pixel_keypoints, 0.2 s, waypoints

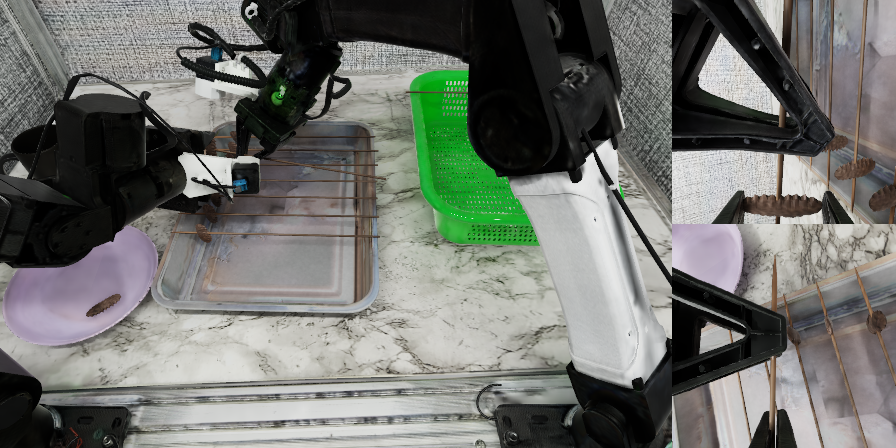R -127 -90 581, -57 63 52, 29 -43 85, 1. L -179 -101 583, 28 -42 86, -2 89 45, 45. Camera 500, -2 -66 -75

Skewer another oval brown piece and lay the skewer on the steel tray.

R454301500407406504412400497 L316436500376436509369345491
